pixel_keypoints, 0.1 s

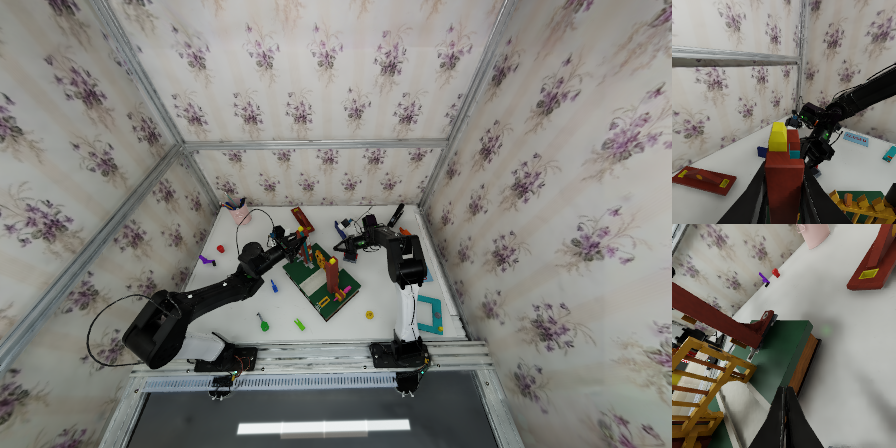R 1 108 954, -93 26 25, 21 -18 96, 0. L -127 46 785, 74 -53 42, 68 57 -47, 24. Camera 883, 0 -65 -76

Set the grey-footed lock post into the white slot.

R526526500 L438546490467520503464515489
